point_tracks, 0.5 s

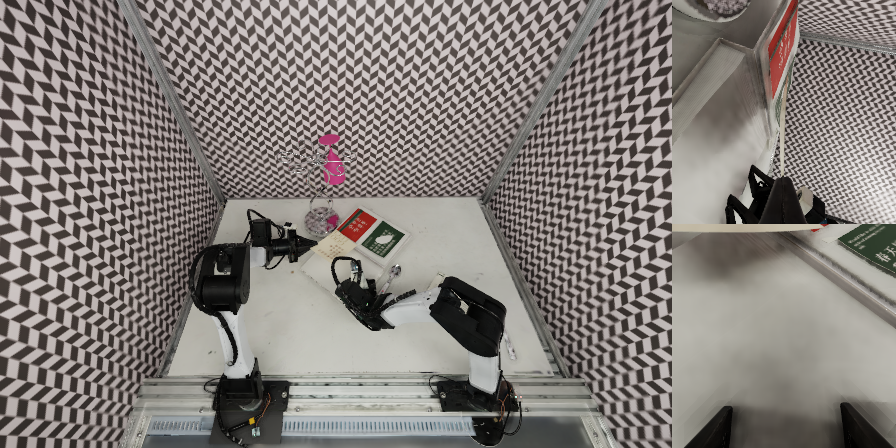R 68 203 934, -8 -23 97, 99 -16 4, 65. L -77 69 954, 95 -8 31, 14 -78 -62, 1. Camera 881, -1 -63 -78
0: (362.3, 301.6, 0.817)
1: (343.8, 285.9, 0.932)
2: (368.5, 281.7, 0.936)
10: (278.8, 247.6, 0.917)
11: (314.1, 241.6, 0.948)
12: (313.6, 246.0, 0.961)

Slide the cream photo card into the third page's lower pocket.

0: (364.7, 304.4, 0.825)
1: (347.4, 289.3, 0.942)
2: (371.8, 284.7, 0.942)
10: (278.7, 246.6, 0.909)
11: (314.1, 239.7, 0.941)
12: (313.6, 243.9, 0.954)
